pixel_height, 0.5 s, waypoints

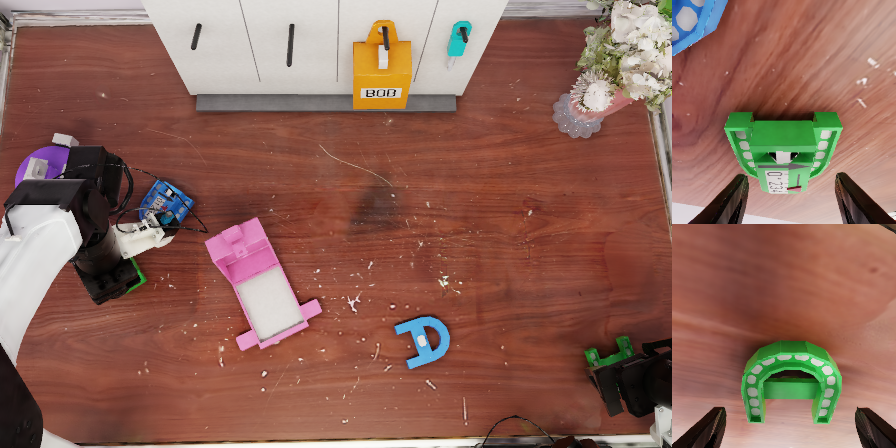R 425 823 -4, -9 96 25, -94 0 -34, 89. L -336 819 128, -22 97 -15, 55 0 -83, 61. Camera 859, 1 97 24, 100 -1 0

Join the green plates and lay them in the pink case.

R617361025499501500501 L109272030502501500501
